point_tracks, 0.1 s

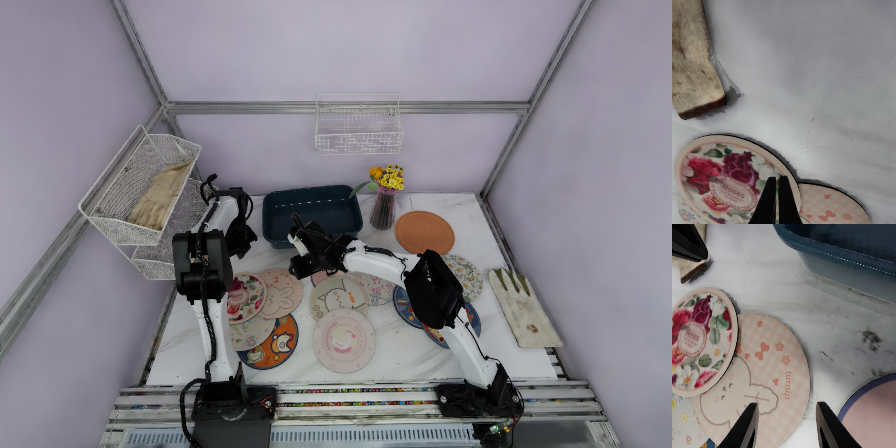R -119 137 923, -56 32 76, 73 -25 64, 40. L -309 101 966, -14 67 73, 76 -40 51, 0. Camera 877, 0 -64 -77
0: (317.3, 259.5, 0.831)
1: (289.5, 271.8, 0.903)
2: (305.2, 265.1, 0.942)
10: (236.5, 230.6, 0.879)
11: (243.3, 253.7, 0.971)
12: (237.5, 256.4, 0.960)

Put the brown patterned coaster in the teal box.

0: (316.9, 258.8, 0.828)
1: (288.9, 270.8, 0.901)
2: (304.4, 264.2, 0.939)
10: (237.5, 236.7, 0.898)
11: (243.9, 260.6, 0.986)
12: (238.3, 263.3, 0.975)
